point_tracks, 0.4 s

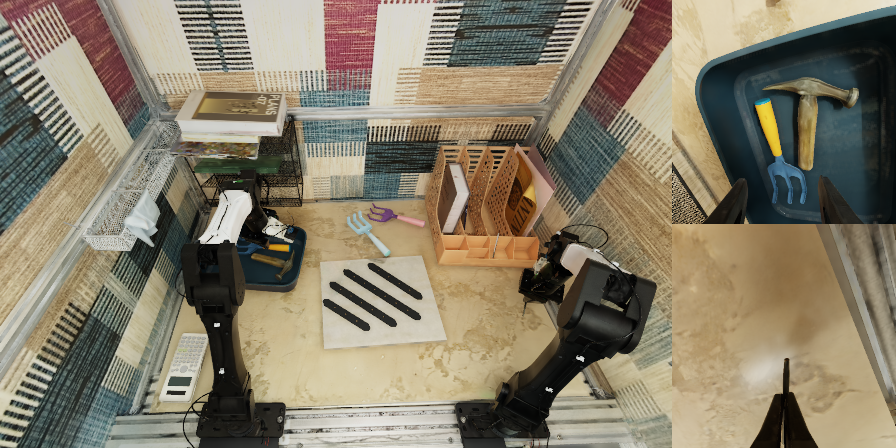R 554 217 912, 3 61 79, 87 37 -32, 4. L -204 41 959, 14 49 86, -32 84 -43, 50. Camera 885, -1 -65 -76
0: (548.7, 279.3, 0.817)
1: (523.6, 297.3, 0.916)
2: (532.4, 301.0, 0.908)
10: (254.7, 217.5, 0.856)
11: (264.0, 247.7, 0.944)
12: (273.6, 227.9, 0.974)

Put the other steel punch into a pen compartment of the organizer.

0: (550.5, 269.7, 0.793)
1: (524.8, 266.2, 0.913)
2: (532.0, 268.3, 0.910)
10: (254.6, 217.4, 0.856)
11: (264.0, 247.6, 0.944)
12: (273.5, 227.8, 0.974)
